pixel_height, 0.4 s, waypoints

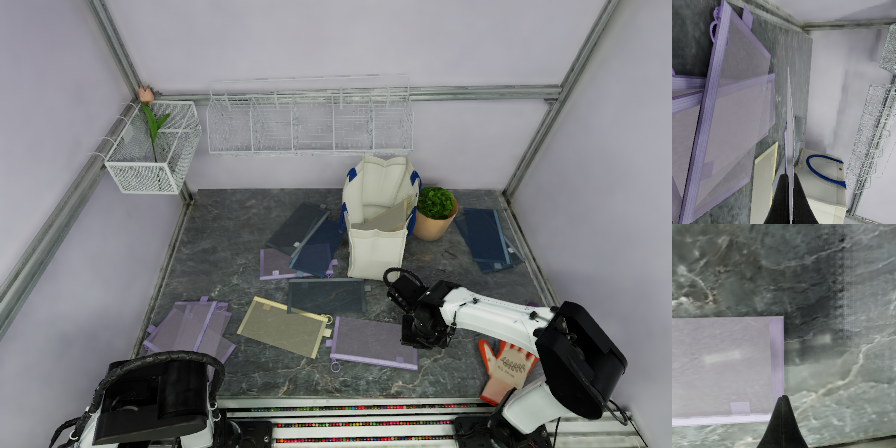R 213 857 312, 6 100 6, 99 -5 -15, 0. L -369 792 236, -1 35 94, 0 -94 35, 2. Camera 900, 0 78 63, 100 0 0

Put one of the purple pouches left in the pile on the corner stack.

R417344028495499495500 L170369093501500500498
